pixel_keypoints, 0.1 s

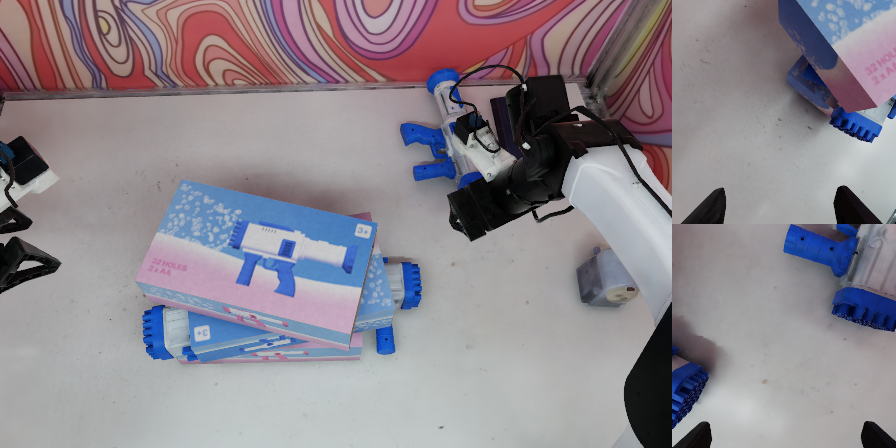R 206 -22 778, -18 21 96, 88 -41 25, 86. L -334 23 604, 38 14 92, 66 65 -37, 65. Camera 795, 2 -49 -87

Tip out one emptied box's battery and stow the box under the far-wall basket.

R682471464615519471649481464 L110510500218572499181491501
